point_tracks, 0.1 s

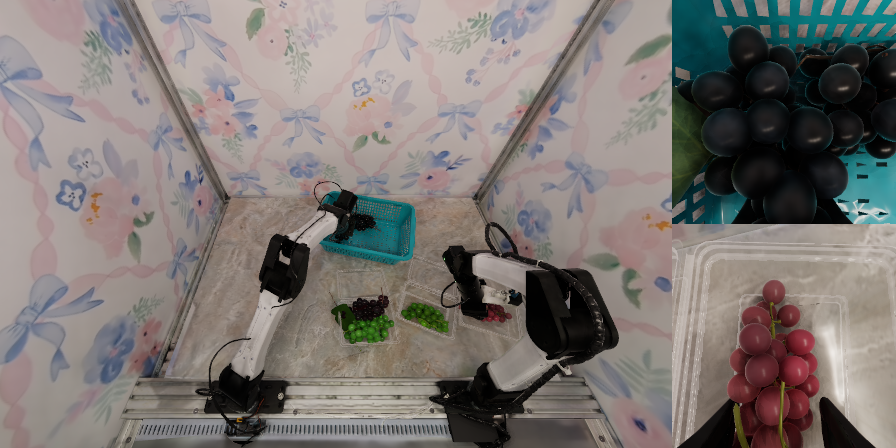R 454 267 771, 52 66 54, -32 74 -59, 58. L 26 20 974, 10 17 98, 97 19 -14, 27. Camera 797, 0 -63 -78
0: (470.3, 288.6, 0.706)
1: (478.3, 296.8, 0.794)
2: (479.1, 319.9, 0.748)
10: (339.7, 223.9, 0.857)
11: (348.1, 230.1, 0.971)
12: (336.7, 227.8, 0.978)

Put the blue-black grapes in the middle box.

0: (473.8, 285.5, 0.688)
1: (481.6, 293.5, 0.778)
2: (482.7, 318.7, 0.728)
10: (339.9, 218.3, 0.831)
11: (347.1, 225.0, 0.946)
12: (338.2, 223.3, 0.951)
